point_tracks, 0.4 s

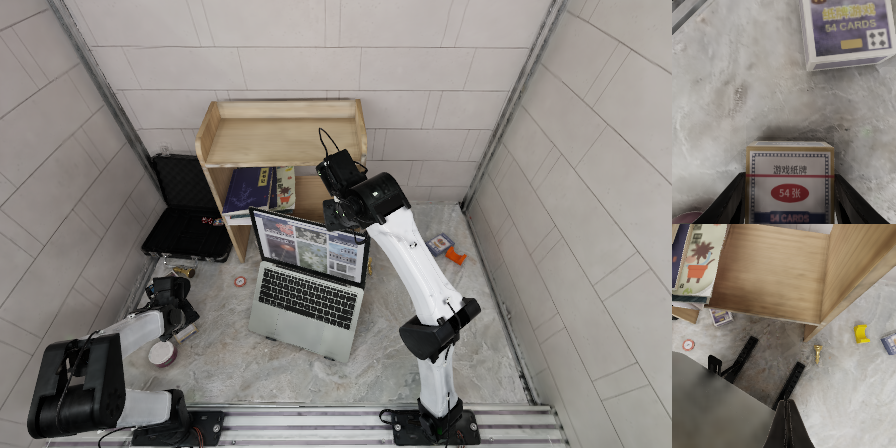R 17 -17 740, -11 8 99, 98 -14 12, 0. L -462 283 920, -34 30 89, 73 -51 45, 57. Camera 909, 0 -65 -76
0: (351.3, 210.6, 0.621)
1: (339.1, 217.2, 0.739)
2: (347.5, 216.0, 0.741)
10: (172.9, 319.4, 0.813)
11: (190.5, 312.3, 0.937)
12: (165.2, 329.5, 0.902)

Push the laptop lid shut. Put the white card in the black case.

0: (352.0, 210.6, 0.619)
1: (339.6, 217.1, 0.737)
2: (347.9, 215.8, 0.739)
10: (172.9, 319.6, 0.813)
11: (189.5, 313.0, 0.936)
12: (166.3, 328.8, 0.904)
